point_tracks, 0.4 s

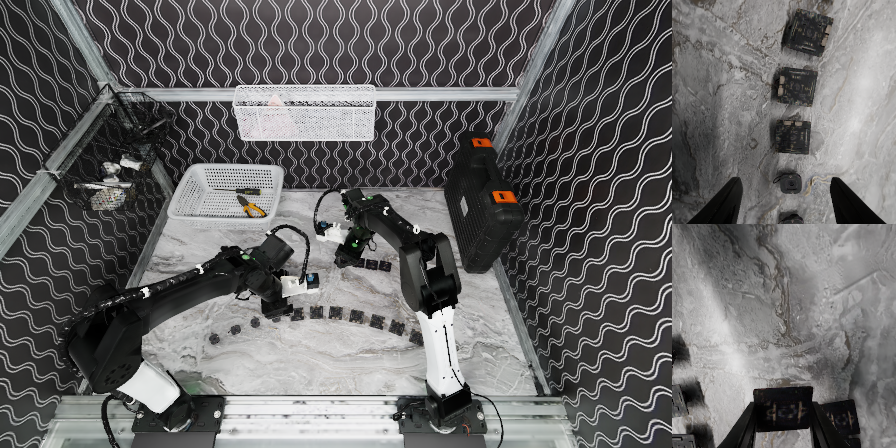R 20 108 957, -35 62 70, 35 -61 71, 37. L -126 206 844, 30 51 80, 18 80 -58, 62. Camera 879, 0 -63 -78
0: (358.9, 236.3, 0.872)
1: (339.6, 266.9, 0.936)
2: (346.0, 253.7, 0.977)
10: (266.3, 285.8, 0.747)
11: (289.6, 317.4, 0.820)
12: (286.6, 288.0, 0.867)

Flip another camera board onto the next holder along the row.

0: (368.3, 236.2, 0.824)
1: (333.6, 257.9, 0.881)
2: (342.1, 248.7, 0.920)
10: (251.6, 278.8, 0.739)
11: (291.4, 305.1, 0.799)
12: (289.2, 273.3, 0.844)
